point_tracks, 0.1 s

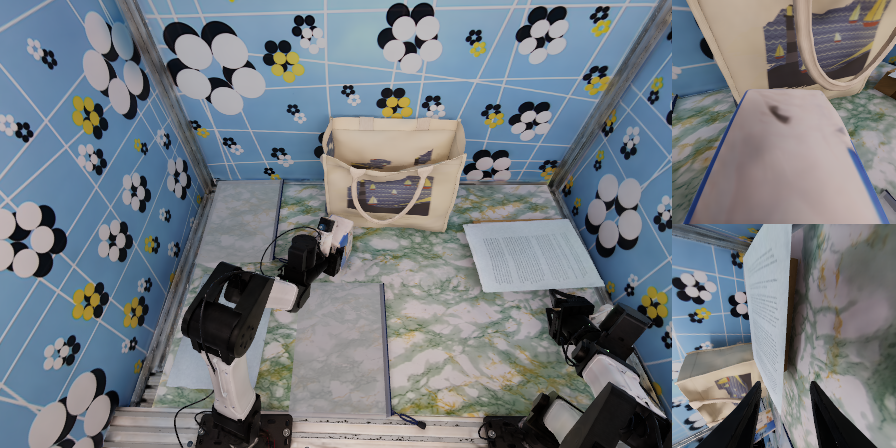R 514 186 856, 1 -36 93, 9 93 36, 49. L -6 55 981, 44 -40 80, 88 34 -32, 55. Camera 893, -4 -61 -79
0: (585.1, 335.6, 0.745)
1: (555.0, 290.0, 0.844)
2: (551.4, 314.7, 0.869)
10: (311.9, 266.2, 0.885)
11: (346.3, 249.4, 0.969)
12: (321.8, 239.4, 0.993)

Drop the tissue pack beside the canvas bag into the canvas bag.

0: (587.7, 336.6, 0.746)
1: (557.3, 289.6, 0.842)
2: (552.3, 313.4, 0.870)
10: (311.5, 264.9, 0.880)
11: (345.3, 246.7, 0.964)
12: (322.5, 237.4, 0.986)
